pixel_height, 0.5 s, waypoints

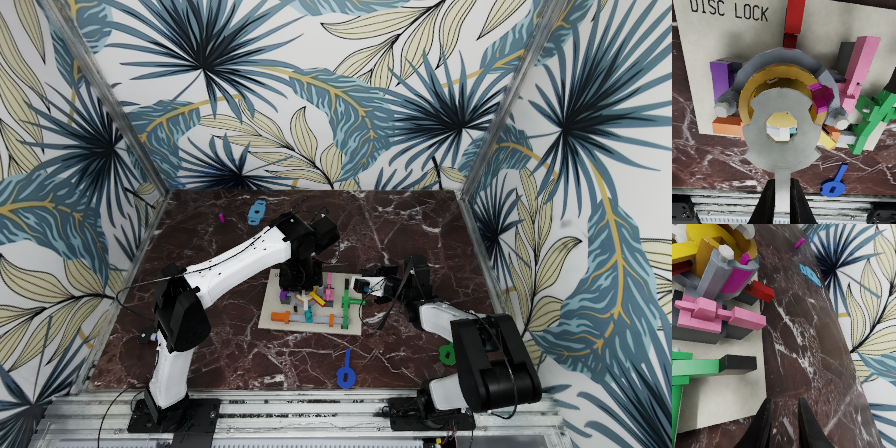R 87 793 442, -70 43 58, 17 -68 71, 19. L -75 753 370, 1 100 -5, 100 0 7, 10. Camera 890, 1 79 62, 100 -1 0

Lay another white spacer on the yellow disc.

R363275097500500500501 L304294123500499500490
